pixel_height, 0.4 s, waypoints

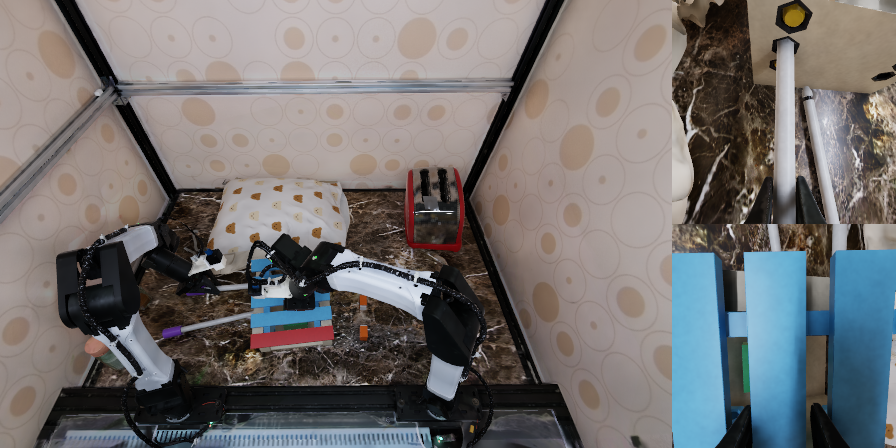R -110 719 366, -35 92 19, -10 -24 97, 41. L -333 781 424, 65 76 -7, 10 -18 -98, 15. Camera 866, 0 76 64, 100 0 0

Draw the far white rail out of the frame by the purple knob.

R292297147500500500499 L212289086501500500498
